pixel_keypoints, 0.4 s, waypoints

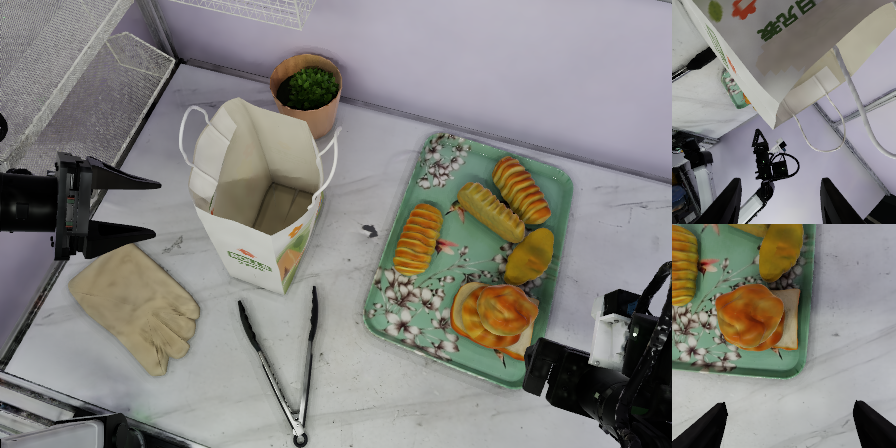R 303 186 588, 6 -2 100, 95 29 -5, 91. L -217 -17 513, 82 3 58, 20 -95 -22, 49. Camera 789, 0 -40 -92

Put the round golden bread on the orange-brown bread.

R825822442705736439793720461 L183469500314431499308524501
